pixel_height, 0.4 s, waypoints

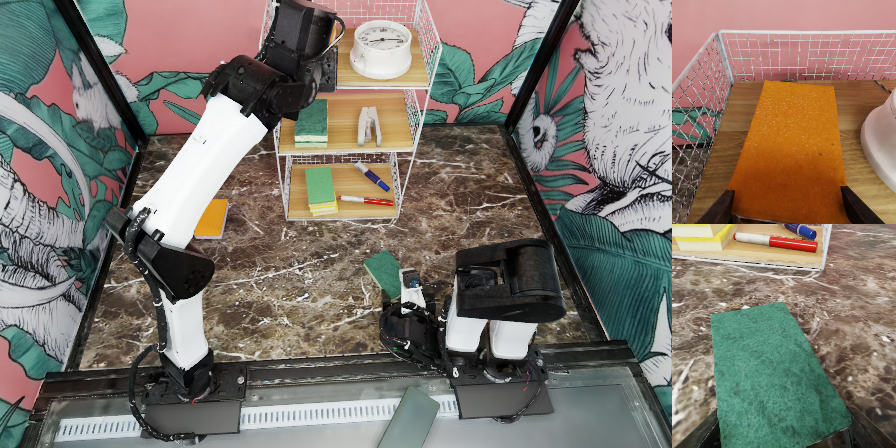R 151 825 380, -17 40 90, 98 -1 19, 73. L -47 388 614, 2 36 93, 100 0 -2, 59. Camera 838, 0 82 57, 100 0 0

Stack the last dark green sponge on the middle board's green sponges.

R400291014500500501449 L307060449500500500528
